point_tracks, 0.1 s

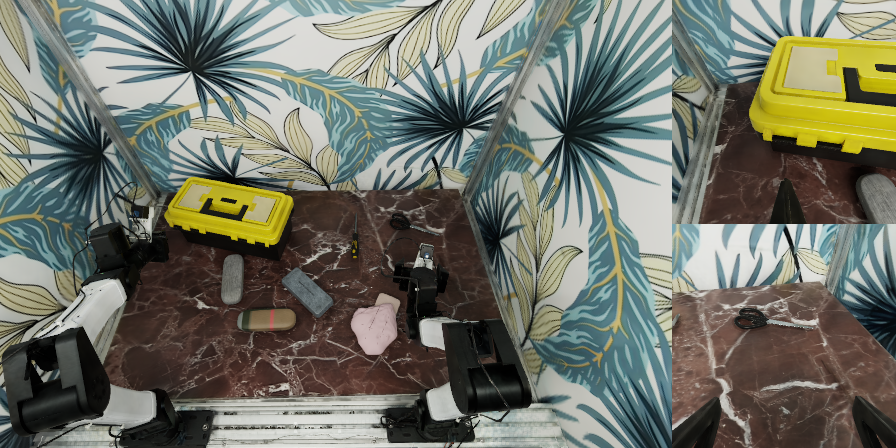R 240 115 938, 24 -50 83, 97 16 -18, 95. L -470 29 897, 4 -41 91, 100 7 -1, 0. Camera 925, 0 -60 -80
0: (419.3, 293.1, 0.838)
1: (400.0, 261.0, 0.949)
2: (441.3, 268.3, 0.928)
10: (136.7, 256.7, 0.787)
11: (166.3, 235.0, 0.897)
12: (159.0, 234.4, 0.897)

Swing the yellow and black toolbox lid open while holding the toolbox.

10: (125.8, 241.2, 0.790)
11: (162.3, 228.6, 0.903)
12: (155.5, 227.4, 0.905)
